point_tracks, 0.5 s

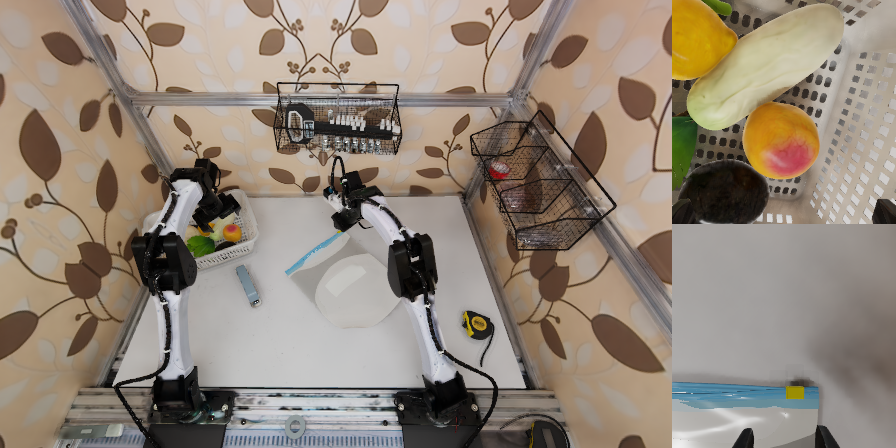R 14 -3 1033, -33 28 90, 72 -54 43, 31. L -371 -10 994, 2 44 90, 77 -58 27, 89. Camera 882, -1 -63 -78
0: (353.3, 212.1, 0.925)
1: (334.8, 227.1, 1.022)
2: (345.4, 219.2, 1.044)
10: (209.5, 202.6, 0.887)
11: (238.2, 211.5, 1.009)
12: (209.6, 230.6, 0.980)

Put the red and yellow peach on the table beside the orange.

0: (354.3, 217.5, 0.954)
1: (336.2, 231.8, 1.051)
2: (346.2, 224.1, 1.072)
10: (217.6, 209.3, 0.910)
11: (241.7, 219.2, 1.032)
12: (214.5, 233.5, 1.003)
